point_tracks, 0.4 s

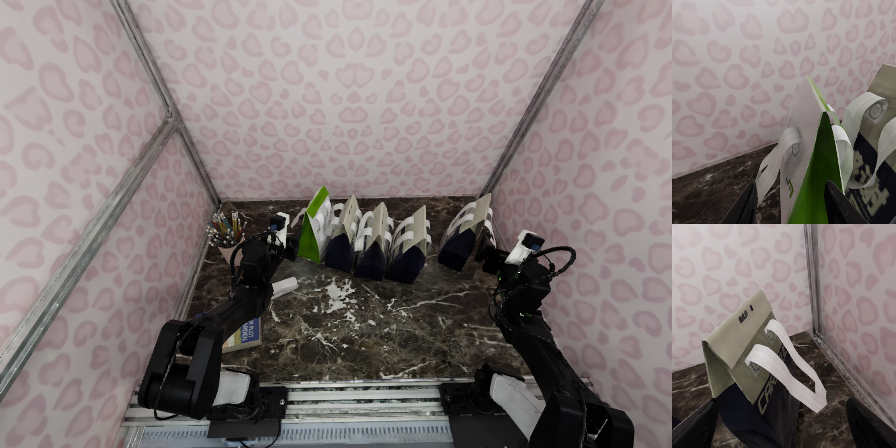R 460 57 781, 20 -68 70, 96 28 0, 89. L -128 9 825, 36 -68 64, 93 32 -18, 47. Camera 877, -1 -63 -77
0: (510.7, 279.6, 0.697)
1: (481.8, 238.8, 0.781)
2: (519.5, 249.8, 0.781)
10: (272.2, 258.0, 0.748)
11: (302.9, 230.7, 0.819)
12: (282.5, 223.4, 0.831)

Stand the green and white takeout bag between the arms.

0: (513.4, 279.6, 0.696)
1: (482.9, 238.8, 0.779)
2: (521.5, 247.7, 0.777)
10: (274.2, 252.6, 0.732)
11: (307.1, 225.7, 0.797)
12: (287.2, 217.6, 0.812)
